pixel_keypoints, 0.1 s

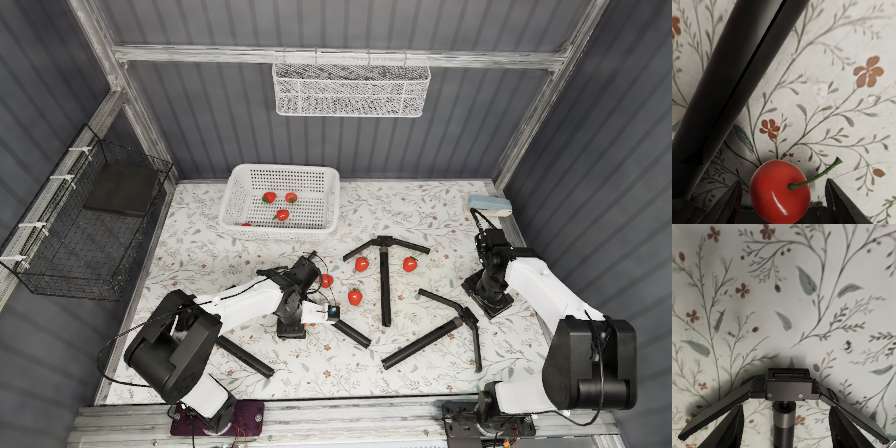R 372 204 893, 13 54 83, 48 70 -53, 58. L -99 262 907, 10 55 83, -1 84 -55, 58. Camera 912, 2 -60 -80

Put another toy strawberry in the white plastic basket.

R655590500632598502655639498 L454626507461674504463626508
